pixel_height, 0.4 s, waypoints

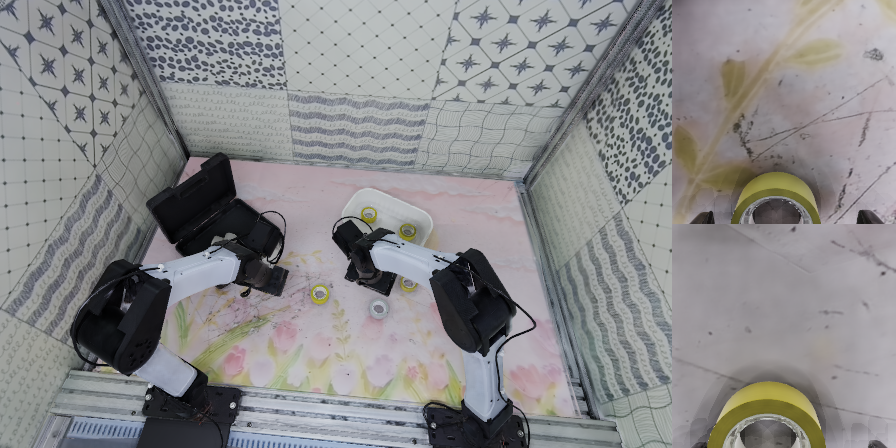R 107 864 421, 16 96 22, 90 -5 -44, 66. L -163 854 415, 9 95 29, 95 1 -30, 68. Camera 886, 1 82 57, 100 -1 0

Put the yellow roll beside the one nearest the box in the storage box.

R371279020501499503490 L269284021499501499488
